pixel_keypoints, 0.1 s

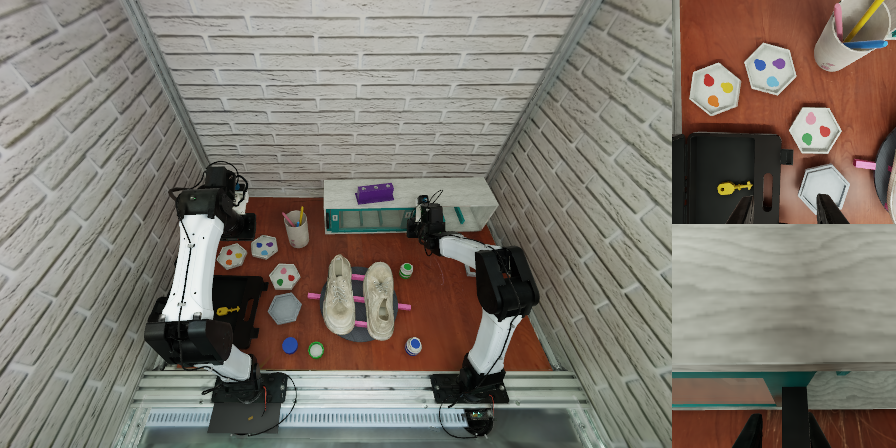R 297 -4 1017, -2 -24 97, 100 -2 1, 21. L -252 27 748, 0 26 96, 100 -1 0, 38. Camera 879, 0 -63 -78

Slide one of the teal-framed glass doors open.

R585509490571497491579496491 L393497500419514500400514500
